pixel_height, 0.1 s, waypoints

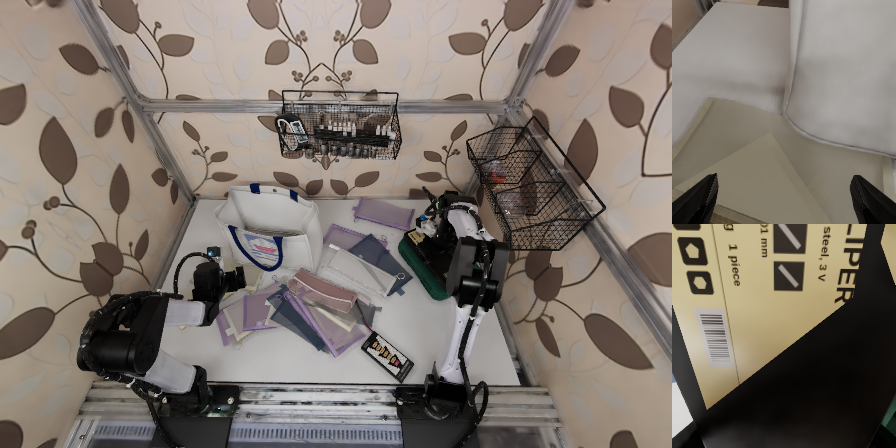R 321 822 528, 0 100 -2, 90 1 44, 87. L -365 841 487, -11 57 82, 99 -1 14, 94. Camera 896, -1 78 63, 100 1 0

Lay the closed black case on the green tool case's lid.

R435257069501502500487 L227271056
